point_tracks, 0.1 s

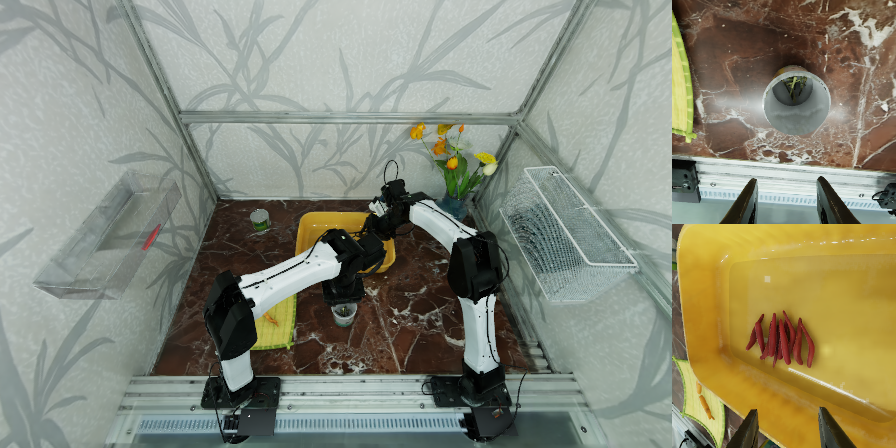R 105 41 941, -55 42 72, 83 27 48, 39. L 16 209 737, -1 64 76, 99 -10 9, 39. Camera 868, 0 -64 -76
0: (390.8, 221.1, 0.855)
1: (359.7, 233.8, 0.927)
2: (373.0, 238.1, 0.955)
10: (343.3, 279.7, 0.646)
11: (352.7, 300.1, 0.740)
12: (331.2, 302.8, 0.735)

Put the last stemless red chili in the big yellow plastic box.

0: (391.2, 221.0, 0.853)
1: (359.9, 233.4, 0.925)
2: (373.5, 237.8, 0.954)
10: (343.4, 279.7, 0.646)
11: (353.0, 300.2, 0.740)
12: (331.1, 302.9, 0.734)
